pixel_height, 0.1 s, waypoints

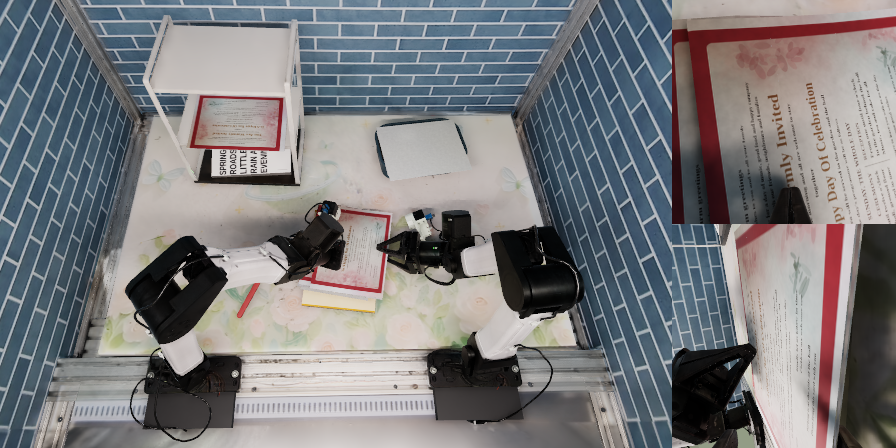R 138 914 399, -90 38 19, 38 92 -9, 52. L 12 917 414, 38 78 49, 91 -22 -35, 0. Camera 963, 2 89 46, 100 -2 0

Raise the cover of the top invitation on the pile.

R385252050500500499500 L330255023494500507500
